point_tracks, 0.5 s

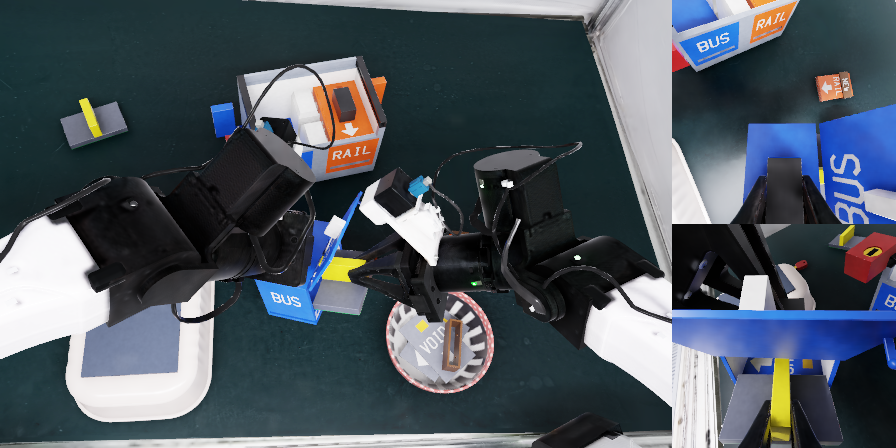R 29 50 600, -88 10 46, 28 -68 68, 12. L -46 18 588, 34 1 94, 93 14 -34, 22. Camera 714, 9 -43 -90
0: (472.9, 262.2, 0.545)
1: (359.0, 281.1, 0.590)
2: (366.2, 259.3, 0.611)
10: (234.8, 244.2, 0.475)
11: (310.8, 244.4, 0.581)
12: (275.0, 238.4, 0.595)

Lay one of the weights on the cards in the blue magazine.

0: (444.7, 267.5, 0.544)
1: (336.1, 274.0, 0.599)
2: (342.2, 260.2, 0.611)
10: (236.2, 242.4, 0.474)
11: (303.9, 239.9, 0.583)
12: (286.9, 237.1, 0.590)
